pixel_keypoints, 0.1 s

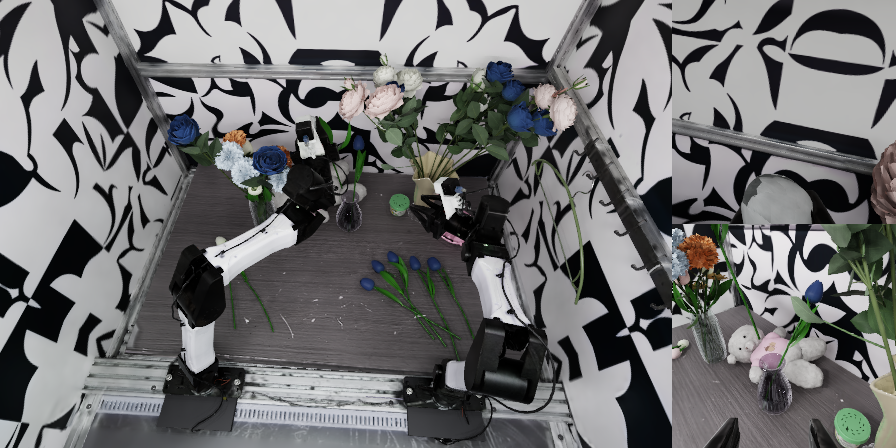R 211 -51 890, -69 -47 55, 71 -58 41, 38. L -57 -227 800, -14 -95 27, 98 -17 -10, 23. Camera 997, 0 -57 -83

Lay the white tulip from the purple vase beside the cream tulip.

R625503500575480498591459501 L482423500482348500467353499
